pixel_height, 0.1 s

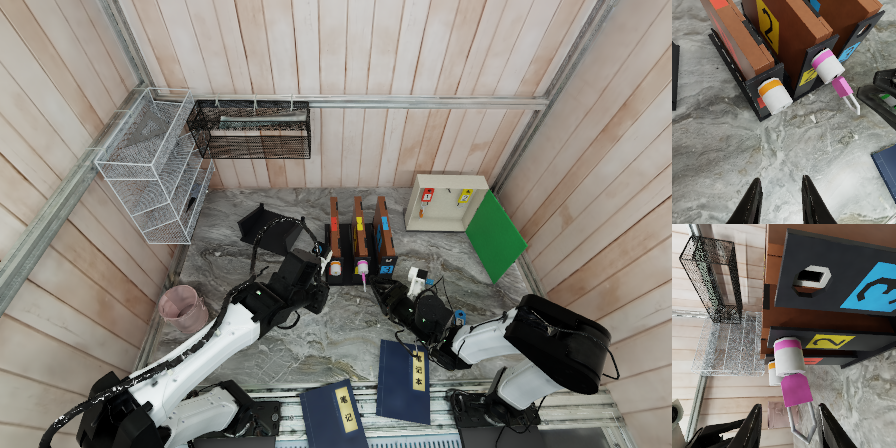R 113 741 390, -63 15 76, 19 98 -4, 40. L -30 701 362, 37 75 56, 87 -6 -49, 27. Camera 878, 1 78 62, 100 -1 0

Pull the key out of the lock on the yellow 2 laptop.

R389279152506506485500 L333280178493476491501
